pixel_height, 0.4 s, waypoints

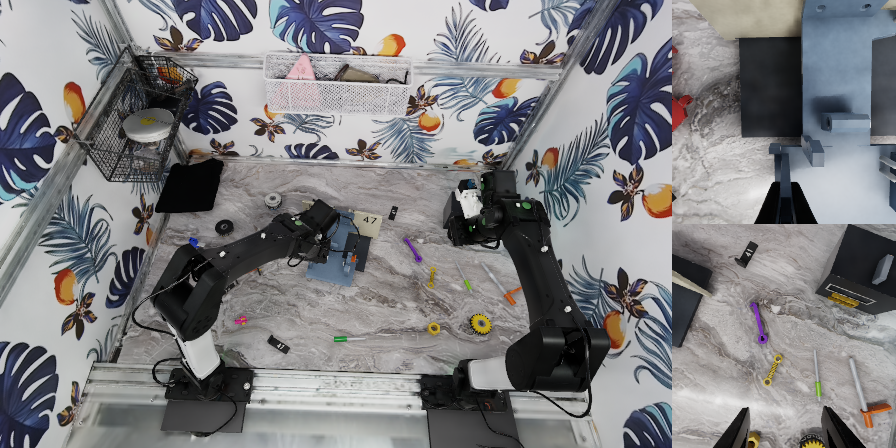R 321 717 465, -7 90 42, 99 1 15, 48. L -45 835 477, 9 92 38, 97 0 -23, 6. Camera 936, 2 83 56, 100 -2 0

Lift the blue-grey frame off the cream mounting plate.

R461234219500500500501 L313248120499500501494
